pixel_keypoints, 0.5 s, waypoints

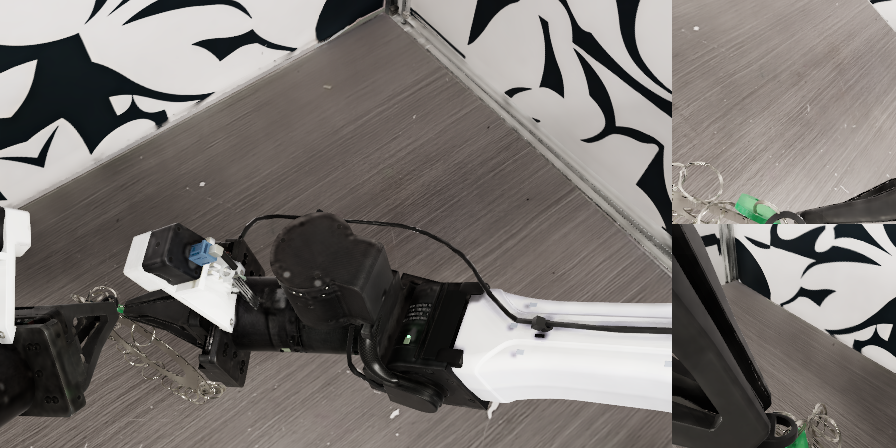R -158 70 557, -97 0 24, 12 -86 50, 2. L -191 74 533, 37 -30 88, 91 -9 -41, 17. Camera 753, 0 -50 -86

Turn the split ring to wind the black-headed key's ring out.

R444637509305642511311614507 L138769511273655515253656504
